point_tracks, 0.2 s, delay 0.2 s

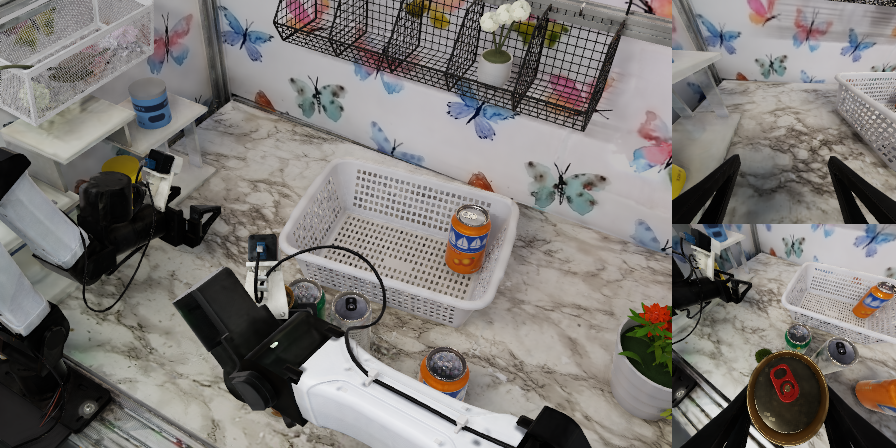R -77 117 785, -1 -12 99, 100 -3 0, 66. L -244 -38 1095, 56 -35 75, 82 36 -44, 93. Camera 823, 0 -73 -69
0: (263.0, 349.6, 0.666)
1: (238.8, 320.1, 0.785)
2: (308.3, 318.1, 0.785)
10: (139.2, 226.2, 1.005)
11: (218.7, 213.5, 1.070)
12: (171.0, 190.6, 1.120)

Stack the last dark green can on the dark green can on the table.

0: (263.0, 349.7, 0.666)
1: (230.5, 319.7, 0.784)
2: (316.0, 317.6, 0.785)
10: (139.2, 226.1, 1.004)
11: (218.8, 213.5, 1.070)
12: (171.1, 190.5, 1.120)
